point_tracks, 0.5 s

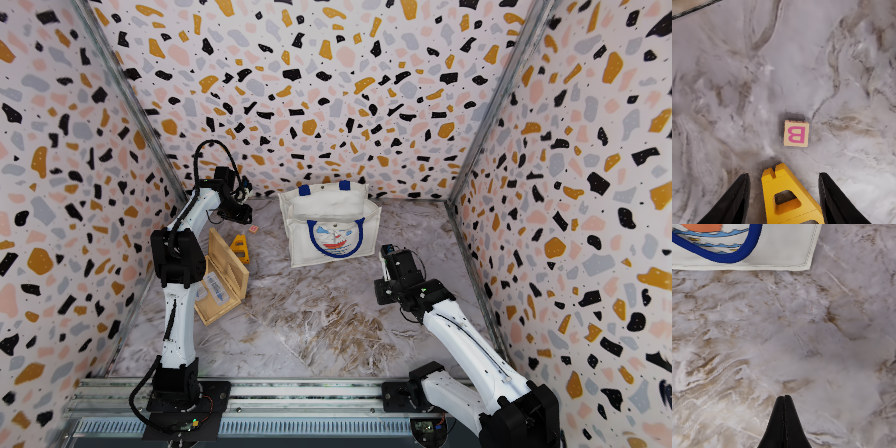R 142 177 816, -13 11 99, 98 -15 15, 0. L -343 -18 1060, 10 35 93, 95 25 -19, 50. Camera 884, 2 -65 -76
0: (400.6, 290.9, 0.697)
1: (382.4, 286.6, 0.814)
2: (389.1, 285.4, 0.817)
10: (229.0, 206.0, 0.948)
11: (251.9, 221.5, 1.053)
12: (235.1, 216.7, 1.067)

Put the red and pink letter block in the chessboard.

0: (400.6, 291.0, 0.698)
1: (382.4, 286.6, 0.814)
2: (389.1, 285.4, 0.817)
10: (235.5, 205.9, 0.967)
11: (258.0, 220.9, 1.072)
12: (242.4, 215.2, 1.088)
